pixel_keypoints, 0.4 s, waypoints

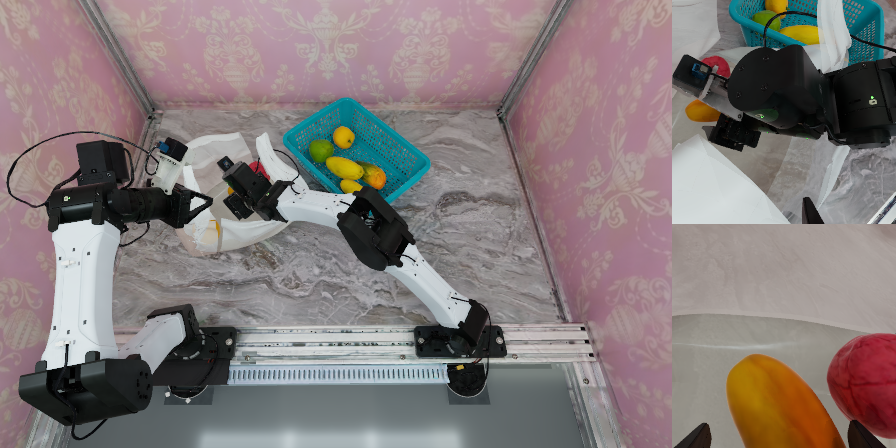R -246 -84 981, -46 -20 87, 72 -65 23, 76. L -263 -48 723, 53 -13 84, 82 34 -47, 20. Camera 872, 1 -48 -88

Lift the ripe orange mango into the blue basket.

R423469525402473528425446521 L310471500373467503363460497
